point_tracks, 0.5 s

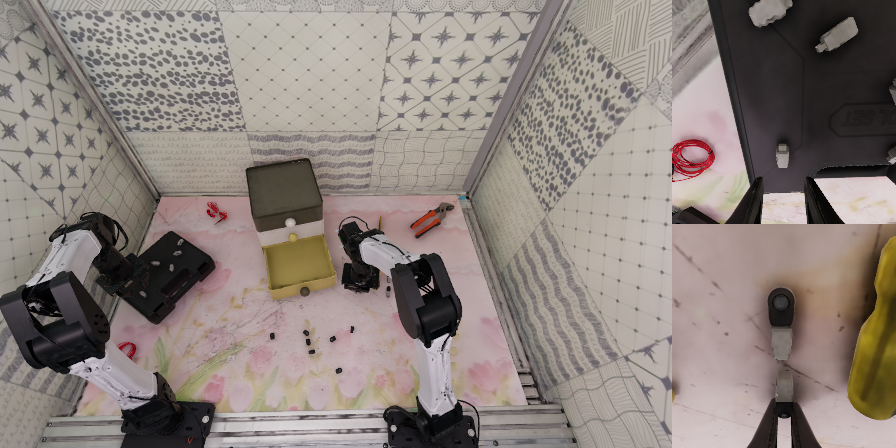R 67 196 975, -1 61 79, 99 13 -8, 11. L -527 174 872, 0 61 79, 58 -64 50, 31. Camera 908, 1 -61 -79
0: (361.5, 269.6, 0.880)
1: (353.5, 288.9, 0.976)
2: (363.7, 290.4, 0.973)
10: (114.5, 266.1, 0.777)
11: (146.8, 282.0, 0.885)
12: (129.8, 296.2, 0.859)

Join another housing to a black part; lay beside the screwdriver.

0: (361.5, 269.7, 0.880)
1: (351.0, 288.7, 0.977)
2: (366.3, 291.0, 0.973)
10: (114.6, 266.1, 0.777)
11: (147.1, 281.8, 0.885)
12: (129.7, 296.4, 0.859)
